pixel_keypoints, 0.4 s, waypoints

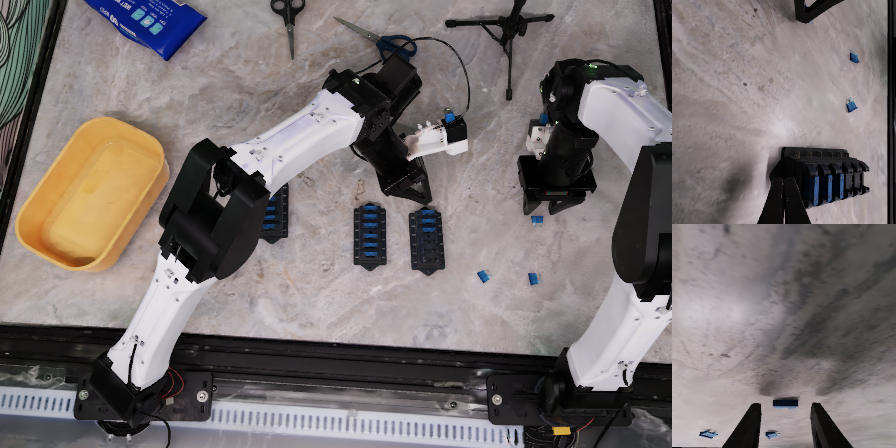R 324 -27 865, 3 57 82, 100 0 -3, 33. L 139 -44 859, 61 57 55, 10 64 -76, 0. Camera 845, -3 -31 -95

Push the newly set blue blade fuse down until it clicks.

R725405508683479507719480507 L546397520588477516585466516
